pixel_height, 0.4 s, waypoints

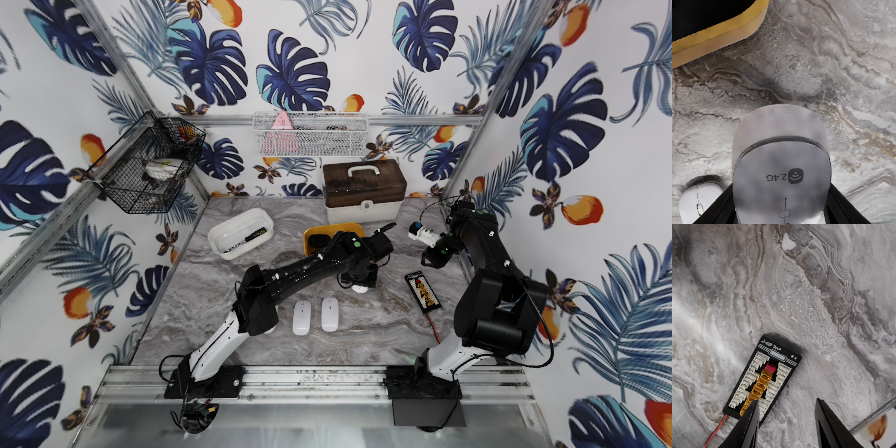R 303 662 385, -18 97 17, 70 1 71, 40. L 80 703 328, 14 98 14, 97 -11 -24, 58. Camera 796, 0 78 63, 100 0 0

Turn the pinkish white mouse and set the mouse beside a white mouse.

R428259134500500500501 L359288107504602511460
